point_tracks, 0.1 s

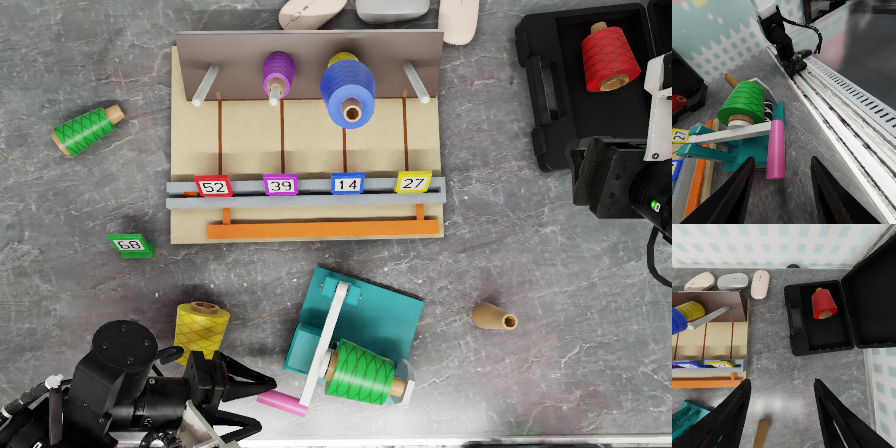R 282 -75 510, -4 -48 88, 100 0 4, 64. L -94 216 593, 87 18 47, -33 91 25, 56. Camera 719, 3 -10 -99
0: (685.6, 202.7, 0.405)
1: (569.6, 150.7, 0.508)
2: (649.0, 151.0, 0.511)
10: (153.7, 403.5, 0.537)
11: (248.6, 430.3, 0.603)
12: (266.8, 378.1, 0.584)

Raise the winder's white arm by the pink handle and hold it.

0: (685.5, 202.8, 0.405)
1: (569.4, 150.9, 0.508)
2: (649.0, 151.2, 0.511)
10: (166.8, 399.4, 0.543)
11: (260.5, 421.1, 0.612)
12: (276.9, 370.2, 0.591)
